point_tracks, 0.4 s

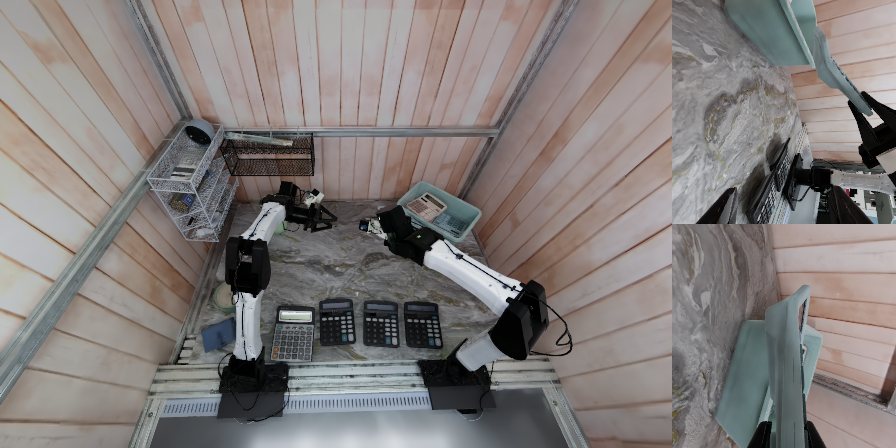R 199 -2 826, 18 -29 94, 12 -94 -31, 16. L -18 -7 893, 95 21 24, 31 -40 -86, 54. Camera 893, 0 -63 -78
0: (397.9, 235.4, 0.713)
1: (394.7, 228.5, 0.832)
2: (396.9, 218.1, 0.821)
10: (298.2, 215.0, 0.864)
11: (334.2, 217.8, 0.861)
12: (328.2, 226.2, 0.925)

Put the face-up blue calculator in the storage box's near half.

0: (420.8, 208.8, 0.728)
1: (428.4, 212.1, 0.832)
2: (431.0, 206.6, 0.827)
10: (297.8, 216.7, 0.872)
11: (333.5, 219.6, 0.870)
12: (327.3, 228.8, 0.932)
